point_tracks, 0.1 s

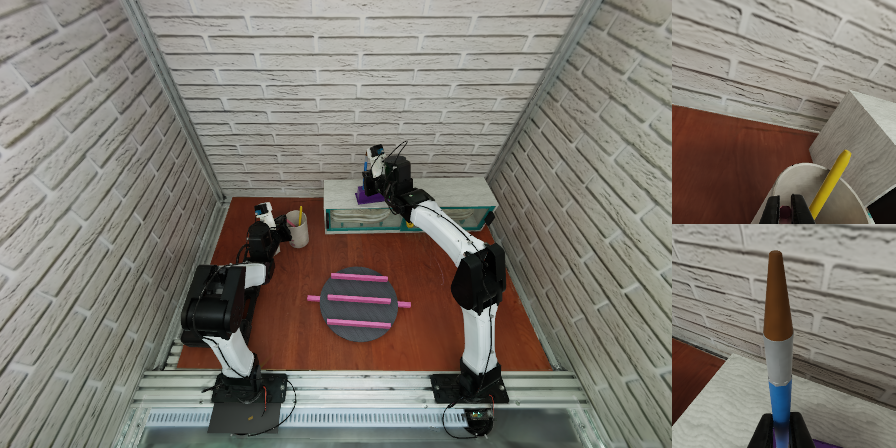R 103 -166 896, -40 -46 79, 91 -32 27, 8. L -187 -19 943, 17 -64 75, 93 -14 -33, 8. Camera 879, 0 -63 -78
0: (386.7, 186.5, 0.801)
1: (363.2, 175.1, 0.892)
2: (370.6, 172.8, 0.900)
10: (270.4, 242.4, 0.854)
11: (285.9, 218.0, 0.939)
12: (278.9, 219.2, 0.948)

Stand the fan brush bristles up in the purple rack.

0: (386.2, 189.4, 0.811)
1: (364.1, 177.0, 0.903)
2: (369.3, 175.3, 0.908)
10: (270.0, 243.0, 0.855)
11: (284.5, 218.9, 0.942)
12: (279.6, 219.8, 0.948)
